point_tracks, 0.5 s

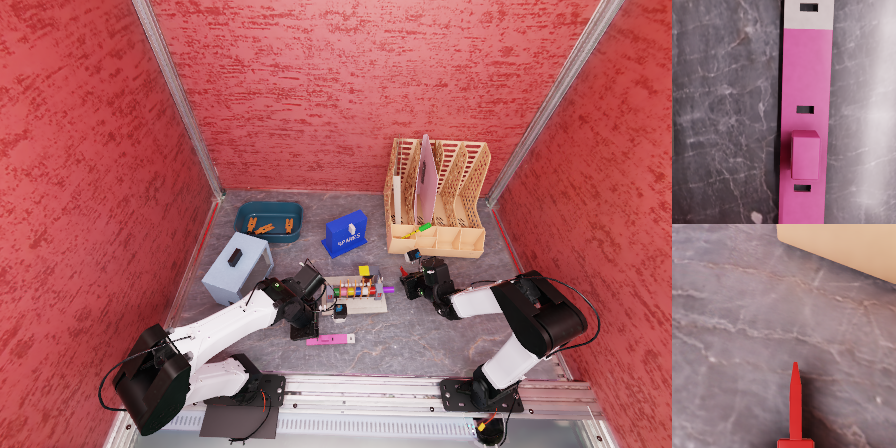R 238 180 964, -29 -10 95, 93 -26 25, 29. L -58 285 792, 31 57 76, 8 78 -62, 38. Camera 872, 2 -63 -77
0: (428.3, 289.2, 0.850)
1: (400.7, 280.1, 0.958)
2: (413.4, 275.5, 0.970)
10: (296.7, 312.7, 0.701)
11: (315.2, 338.3, 0.774)
12: (314.5, 317.1, 0.810)

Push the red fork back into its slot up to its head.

0: (428.4, 289.2, 0.850)
1: (400.9, 280.0, 0.958)
2: (413.4, 275.6, 0.970)
10: (297.7, 316.5, 0.707)
11: (315.4, 343.2, 0.777)
12: (315.1, 321.8, 0.815)
